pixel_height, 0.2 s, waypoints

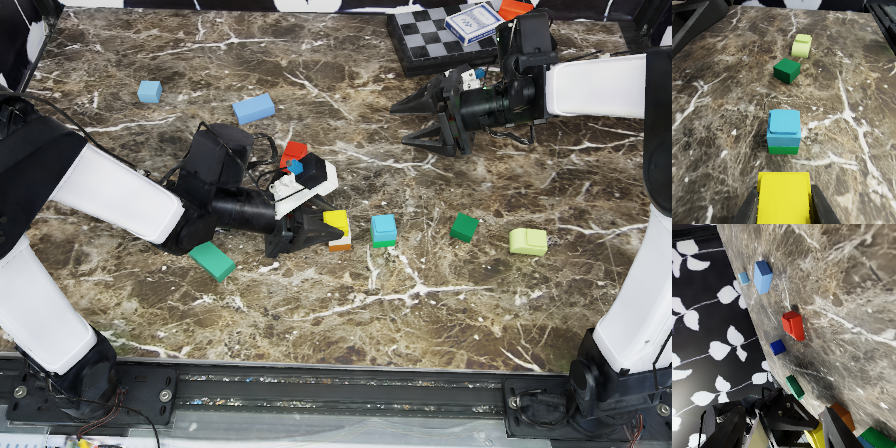R 99 582 519, -88 45 16, 38 87 -33, 50. L -6 631 382, 89 43 10, 12 -1 -99, 31. Camera 689, 0 86 52, 100 0 0

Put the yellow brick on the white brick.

R405124107501500501499 L323239033494498506496
